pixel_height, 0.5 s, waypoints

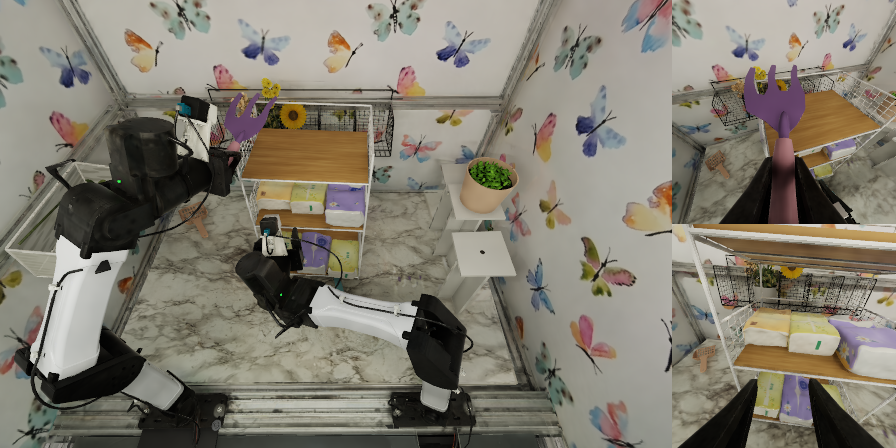R -124 591 442, -2 15 99, 100 -7 3, 52. L -198 370 458, 31 33 89, 95 0 -33, 21. Camera 889, 0 78 62, 100 -1 0

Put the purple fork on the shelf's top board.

R308251250490496504499 L262167475490498503479
